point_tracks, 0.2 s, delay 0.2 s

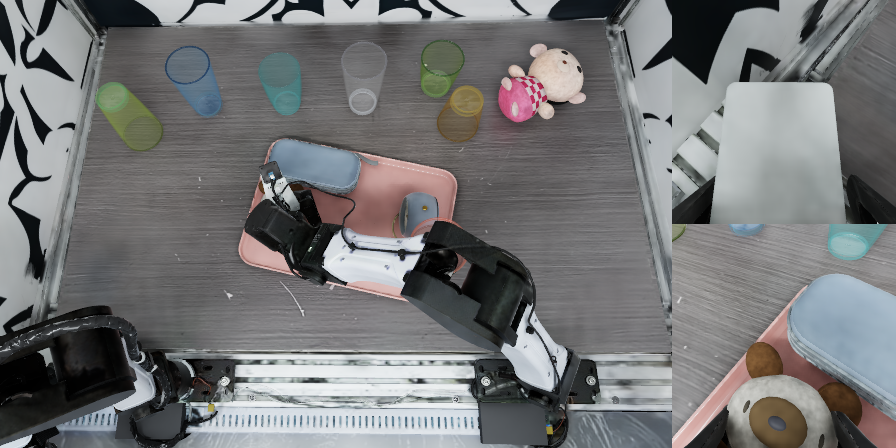R -106 -40 899, -30 -46 84, 91 -39 11, 61. L -496 250 819, -36 -26 90, 80 -59 15, 89. Camera 873, -3 -31 -95
0: (294.6, 233.1, 0.799)
1: (260.2, 211.3, 0.895)
2: (299.7, 194.7, 0.904)
10: (32.5, 412.1, 0.711)
11: (75.5, 349.6, 0.827)
12: (19.1, 389.7, 0.811)

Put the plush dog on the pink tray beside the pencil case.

0: (295.8, 233.4, 0.807)
1: (263.3, 211.1, 0.903)
2: (299.3, 195.9, 0.911)
10: (34.1, 409.7, 0.720)
11: (76.5, 349.3, 0.837)
12: (20.2, 389.8, 0.819)
